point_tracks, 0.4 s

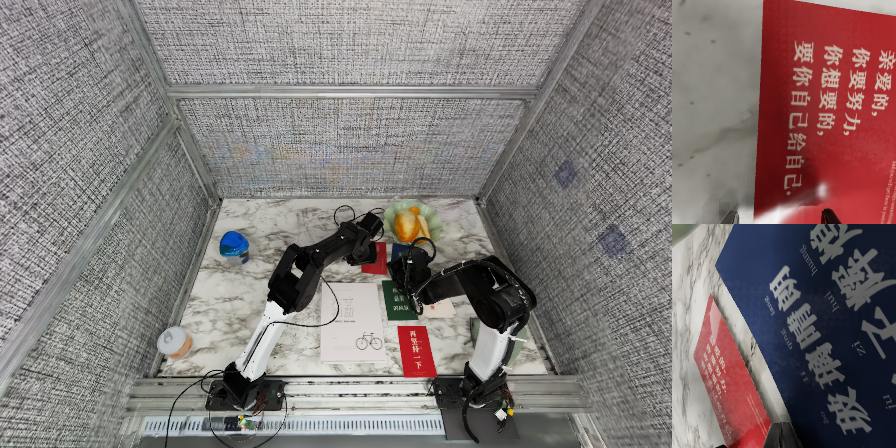R 195 150 1016, -32 -15 94, 41 87 27, 0. L 103 134 1019, 21 43 88, 98 -14 -16, 40. Camera 889, 0 -64 -77
0: (408.4, 276.0, 0.904)
1: (388.9, 263.1, 1.014)
2: (390.8, 267.7, 1.019)
10: (359.9, 249.5, 0.913)
11: (372.6, 260.0, 1.014)
12: (356.2, 262.0, 1.024)

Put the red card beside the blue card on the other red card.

0: (408.3, 277.7, 0.909)
1: (389.3, 266.5, 1.020)
2: (391.4, 271.1, 1.025)
10: (359.7, 250.8, 0.919)
11: (372.1, 261.1, 1.021)
12: (355.8, 263.3, 1.030)
